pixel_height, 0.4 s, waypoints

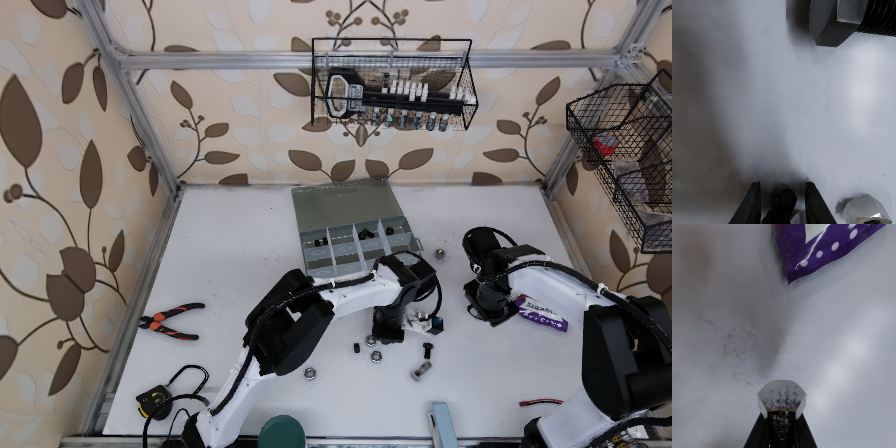R 322 827 418, 16 98 13, 45 5 -89, 15. L 102 876 389, -1 100 0, -13 0 -99, 28. Camera 889, -1 77 63, 100 1 0

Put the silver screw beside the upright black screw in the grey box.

R440264100502515518485 L385333015499500501501
